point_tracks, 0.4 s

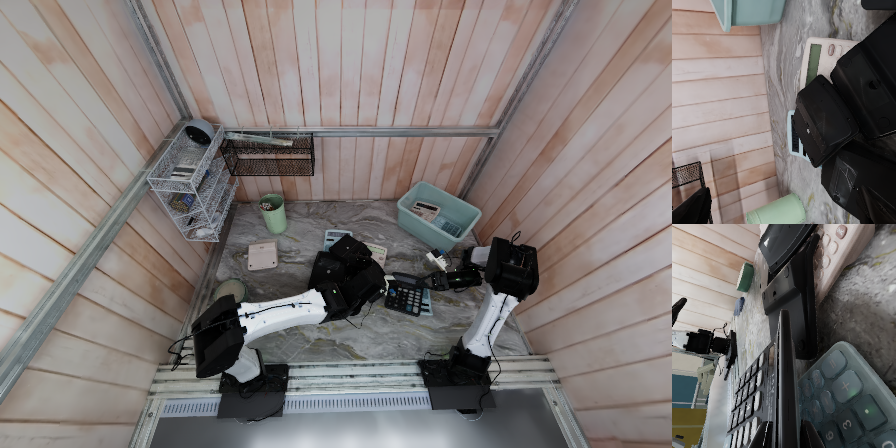R 300 213 896, -96 16 24, 27 25 93, 15. L 79 136 784, 23 -34 91, -9 93 37, 86. Camera 893, 0 -63 -78
0: (455.0, 279.8, 0.867)
1: (419.5, 283.1, 0.879)
2: (419.1, 283.3, 0.912)
10: (354.8, 288.9, 0.675)
11: (359.1, 281.2, 0.804)
12: (363.3, 252.1, 0.765)

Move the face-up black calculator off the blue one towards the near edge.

0: (459.6, 273.7, 0.834)
1: (422.6, 277.6, 0.853)
2: (422.3, 277.9, 0.872)
10: (354.9, 288.9, 0.675)
11: (359.0, 281.2, 0.804)
12: (363.2, 252.0, 0.765)
